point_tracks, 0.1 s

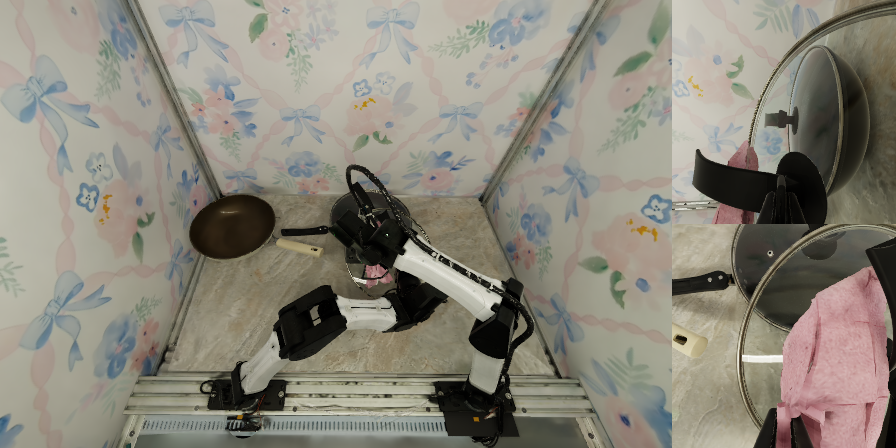R 75 70 779, 0 5 100, 100 0 0, 8. L 199 101 835, -5 -69 73, 8 72 69, 6. Camera 882, 1 -63 -77
0: (367.6, 250.9, 0.659)
1: (357.5, 248.9, 0.779)
2: (367.7, 248.9, 0.779)
10: (412.0, 292.3, 0.747)
11: (401.8, 260.5, 0.844)
12: (402.6, 255.0, 0.826)

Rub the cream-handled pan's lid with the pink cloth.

0: (364.5, 252.4, 0.666)
1: (356.2, 250.2, 0.786)
2: (363.3, 250.3, 0.786)
10: (412.6, 292.5, 0.744)
11: (402.6, 259.9, 0.838)
12: (403.2, 255.6, 0.825)
